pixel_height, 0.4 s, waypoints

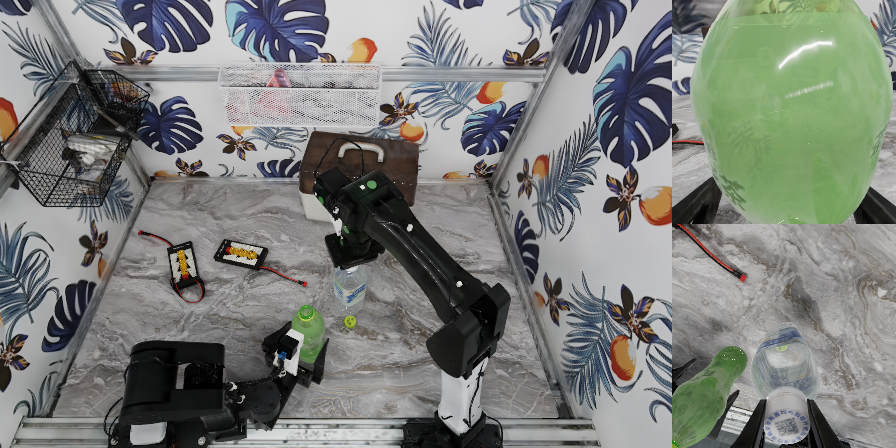R 33 655 418, -4 99 15, 94 -1 34, 29. L -62 789 312, 43 6 90, 90 2 -43, 91. Camera 885, 0 78 62, 100 0 0

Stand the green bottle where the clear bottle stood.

R351262230500500500490 L308336096500501499501
